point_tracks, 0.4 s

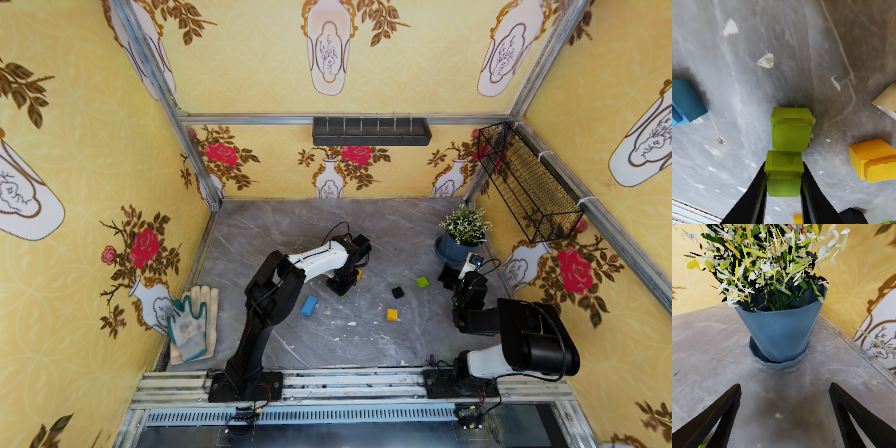R 431 158 923, 29 -45 84, 94 31 -17, 92. L 21 228 922, -1 65 76, 62 -60 51, 31. Camera 885, 0 -64 -77
0: (463.8, 292.5, 0.822)
1: (443.8, 264.1, 0.933)
2: (476.6, 274.9, 0.914)
10: (343.1, 272.1, 0.831)
11: (346.4, 284.5, 0.935)
12: (337.6, 295.0, 0.909)

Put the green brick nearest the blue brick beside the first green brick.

0: (463.8, 292.4, 0.822)
1: (443.8, 264.1, 0.933)
2: (476.6, 274.9, 0.914)
10: (344.2, 272.5, 0.839)
11: (344.8, 288.2, 0.935)
12: (341.3, 292.2, 0.925)
